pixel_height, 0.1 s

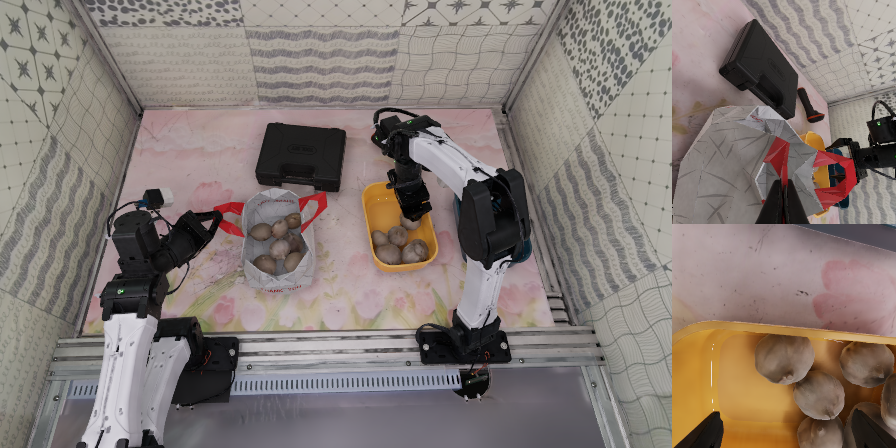R 192 822 518, 20 98 -1, 24 -5 -97, 84. L -237 708 410, 46 37 81, 57 -82 6, 4. Camera 925, 1 87 49, 100 -1 0

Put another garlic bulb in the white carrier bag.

R409211066501499500501 L216217217500500500496
